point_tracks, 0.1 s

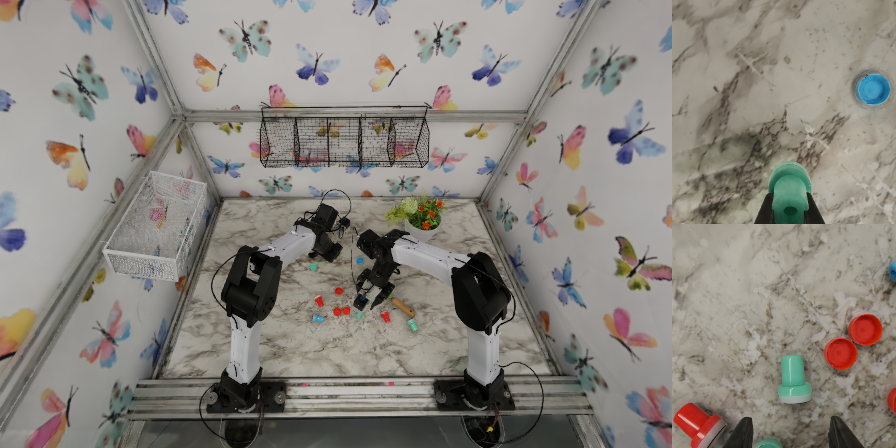R 95 239 866, -28 82 50, -81 -49 33, 42. L -13 98 977, 26 32 91, 74 53 -40, 16. Camera 887, 1 -64 -77
0: (380.9, 273.1, 0.805)
1: (375.3, 307.4, 0.856)
2: (358.4, 295.8, 0.876)
10: (321.6, 243.2, 0.868)
11: (336.1, 255.3, 0.970)
12: (328.4, 249.3, 0.985)

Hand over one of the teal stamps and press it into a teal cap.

0: (377.2, 273.3, 0.808)
1: (375.1, 306.8, 0.861)
2: (357.6, 296.4, 0.882)
10: (321.6, 239.3, 0.873)
11: (335.0, 250.4, 0.977)
12: (330.9, 247.1, 0.985)
